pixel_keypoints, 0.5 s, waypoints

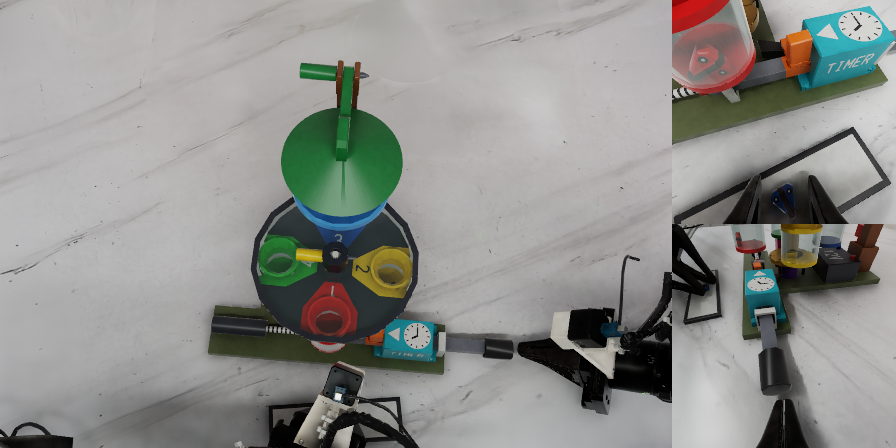R 223 145 843, -88 -6 47, 27 -88 39, 0. L 0 216 816, 25 -33 91, 93 33 -13, 31. Camera 853, 1 -41 -91

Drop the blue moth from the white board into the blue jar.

R805712500692700500695676500 L467880503510800505486786502
